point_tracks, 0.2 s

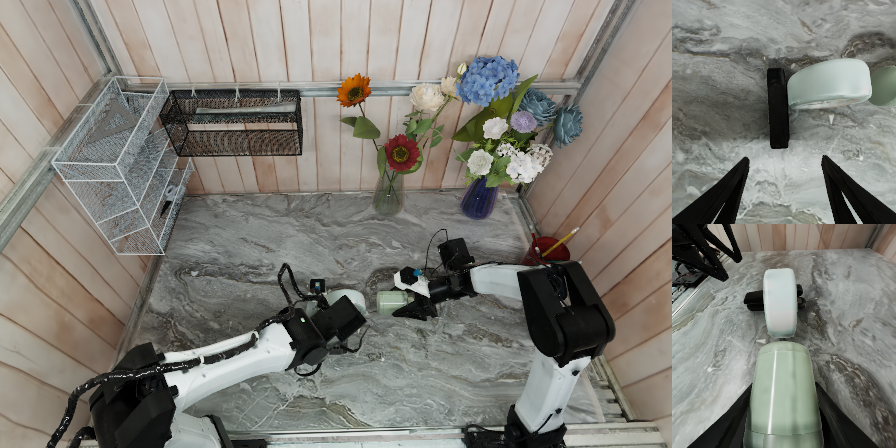R 149 195 915, -86 35 38, -2 -76 65, 56. L -37 241 819, 1 17 99, 100 -1 -1, 75. Camera 883, -1 -64 -77
0: (442.7, 289.0, 0.870)
1: (398.0, 316.7, 0.890)
2: (394.1, 289.2, 0.940)
10: (316.3, 340.3, 0.701)
11: (340.9, 332.2, 0.819)
12: (298.3, 332.6, 0.819)

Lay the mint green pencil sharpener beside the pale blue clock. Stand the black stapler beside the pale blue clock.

0: (442.7, 288.9, 0.870)
1: (397.0, 309.1, 0.904)
2: (395.1, 296.0, 0.927)
10: (319.5, 357.0, 0.669)
11: (344.7, 345.1, 0.789)
12: (296.7, 346.6, 0.786)
